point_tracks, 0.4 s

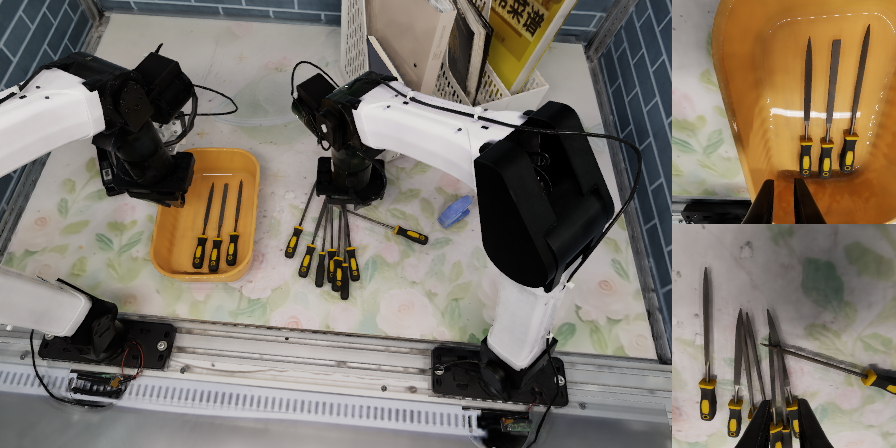R 21 -35 729, -1 43 90, 100 5 -1, 20. L -262 -39 693, -1 46 89, 100 6 -2, 17. Camera 710, 0 -43 -90
0: (351.7, 163.8, 0.621)
1: (336.6, 202.6, 0.729)
2: (360.3, 203.7, 0.729)
10: (144.9, 154.9, 0.586)
11: (184.5, 200.6, 0.692)
12: (162.0, 199.3, 0.693)

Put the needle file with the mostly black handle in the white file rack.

0: (349.4, 168.0, 0.628)
1: (336.2, 207.3, 0.736)
2: (359.5, 208.1, 0.735)
10: (142.2, 150.7, 0.574)
11: (184.8, 195.8, 0.682)
12: (161.7, 194.6, 0.683)
